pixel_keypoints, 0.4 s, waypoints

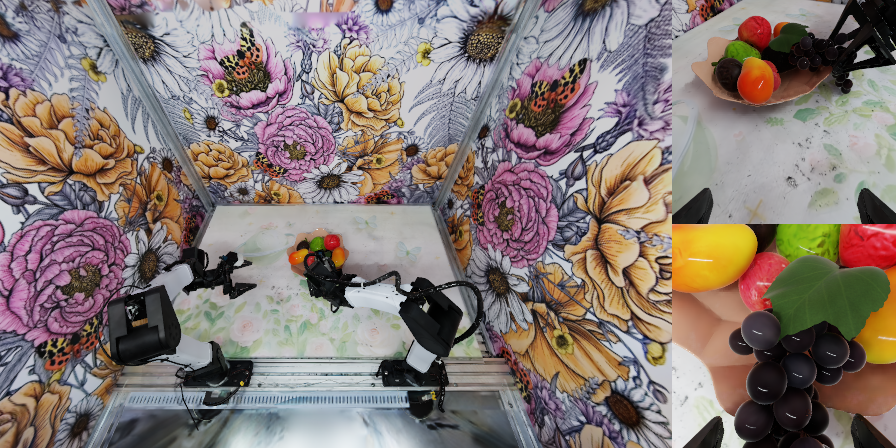R -45 200 882, -20 1 98, 95 -24 20, 79. L -301 177 847, 85 2 53, 37 70 -61, 94. Camera 889, 0 -65 -76

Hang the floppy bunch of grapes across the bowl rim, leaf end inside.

R493593500476587501498577499 L377580500418594504413558496
